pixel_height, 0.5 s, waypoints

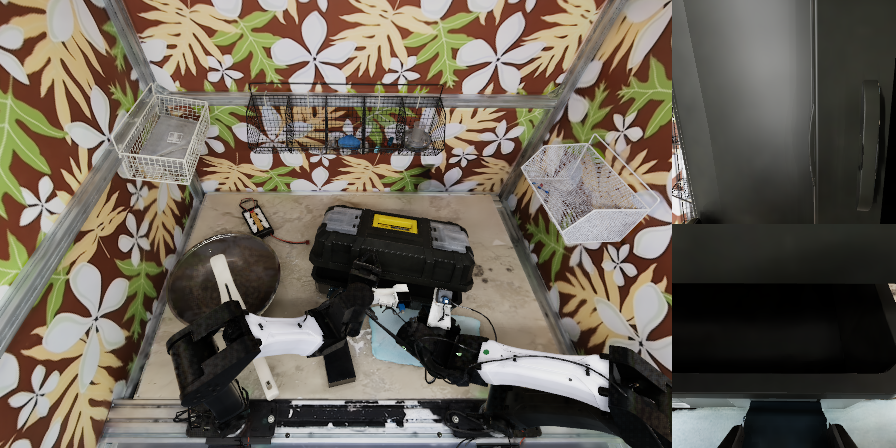R 249 787 340, 17 52 84, 98 0 -20, 43. L 89 691 429, 33 16 93, -7 99 -14, 72. Camera 887, 0 78 63, 100 0 0

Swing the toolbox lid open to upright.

R429314100499496501457 L374237277528499489501
